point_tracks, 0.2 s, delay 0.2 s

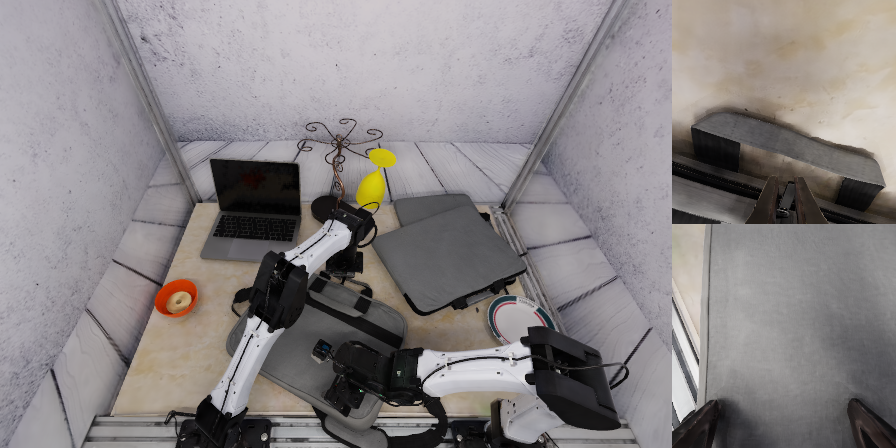R 1 357 768, -52 34 78, 48 -65 60, 89. L 22 156 977, -2 63 78, 100 5 -1, 10. Camera 876, 1 -66 -75
0: (366.9, 378.3, 0.674)
1: (324.8, 399.3, 0.735)
2: (347.0, 356.1, 0.800)
10: (345.4, 253.9, 0.884)
11: (348.5, 276.7, 0.977)
12: (338.6, 276.1, 0.977)

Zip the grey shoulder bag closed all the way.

0: (369.0, 380.3, 0.680)
1: (330.2, 402.6, 0.744)
2: (351.8, 359.3, 0.808)
10: (347.7, 255.9, 0.879)
11: (349.7, 279.5, 0.969)
12: (342.9, 279.2, 0.970)
